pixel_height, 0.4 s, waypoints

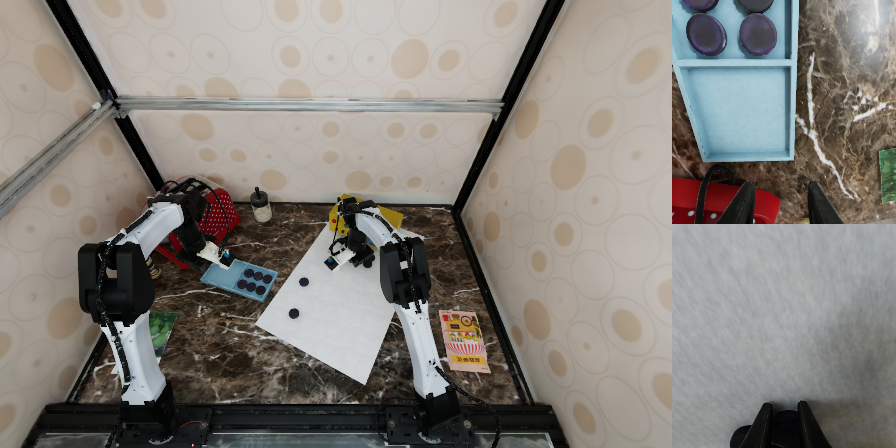R 78 823 574, -1 100 0, -60 -1 80, 20. L -377 750 506, 0 100 -2, -32 -2 -95, 36. Camera 845, 1 74 67, 100 -2 0

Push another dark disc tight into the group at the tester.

R355263020499502498499 L206265095500500501501
